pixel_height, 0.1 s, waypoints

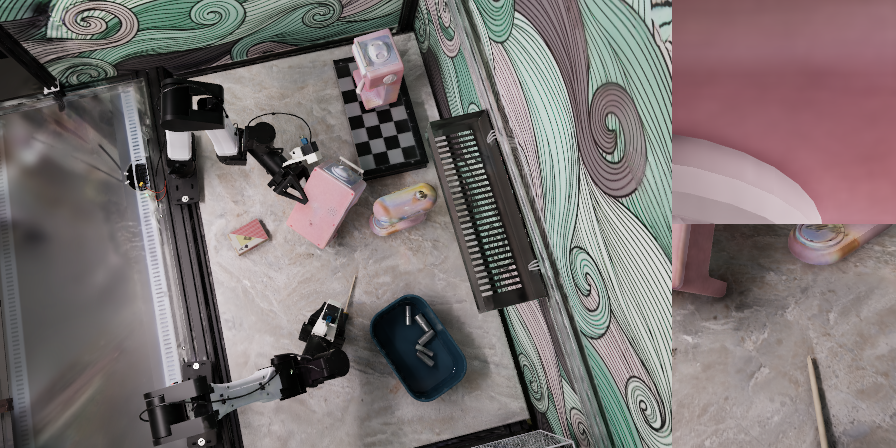R -8 1309 107, 29 50 82, 93 3 -36, 39. L -71 1307 388, 70 13 -70, -37 -77 -51, 46. Camera 1417, 0 97 24, 100 0 0

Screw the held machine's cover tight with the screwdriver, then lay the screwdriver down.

R334322099506493497501 L305198107501503501455
